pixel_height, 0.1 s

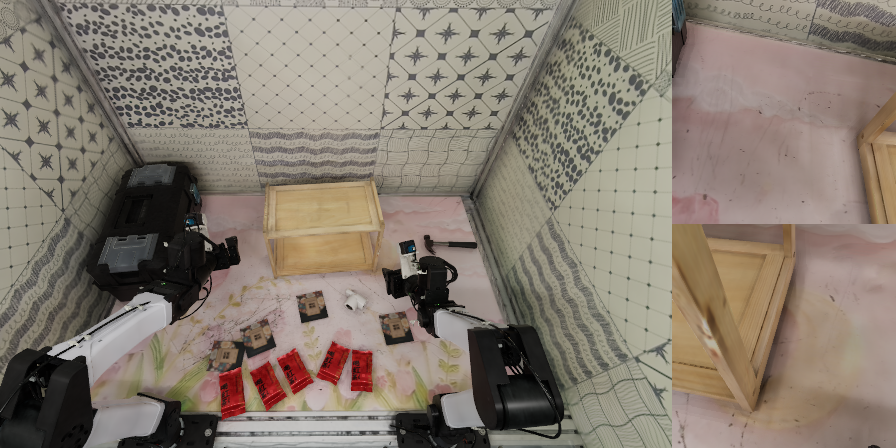R 182 792 478, -28 53 80, 95 5 31, 67. L -296 708 498, 0 48 88, 98 -16 9, 93. Camera 882, 1 78 63, 100 -2 0

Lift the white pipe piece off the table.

R385273090488475493489
